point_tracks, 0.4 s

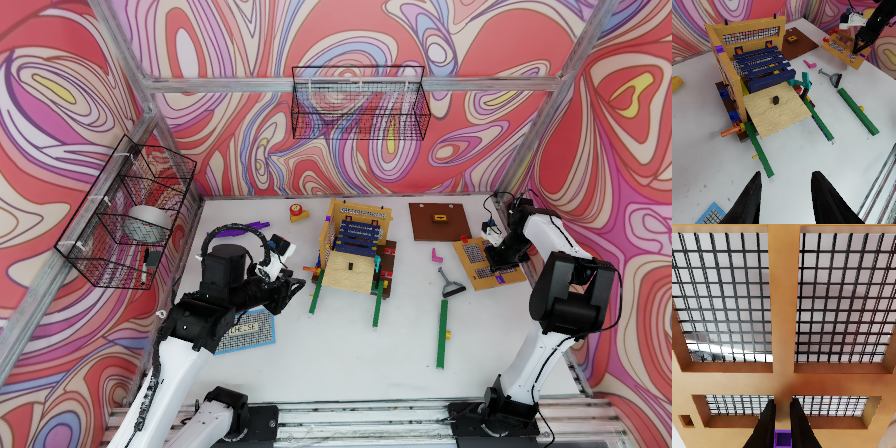R 467 131 946, 3 59 81, 98 -17 9, 12. L -91 122 708, 62 -10 78, 74 41 -53, 34. Camera 905, -1 -63 -77
0: (512.4, 247.0, 0.849)
1: (490.5, 269.8, 0.945)
2: (500.6, 267.9, 0.948)
10: (249.4, 294.1, 0.615)
11: (303.0, 285.8, 0.694)
12: (286.6, 273.5, 0.723)

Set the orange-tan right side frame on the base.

0: (502.0, 245.7, 0.805)
1: (480.4, 263.3, 0.911)
2: (486.5, 260.7, 0.914)
10: (256.7, 270.1, 0.618)
11: (313.4, 269.9, 0.683)
12: (298.2, 261.6, 0.721)
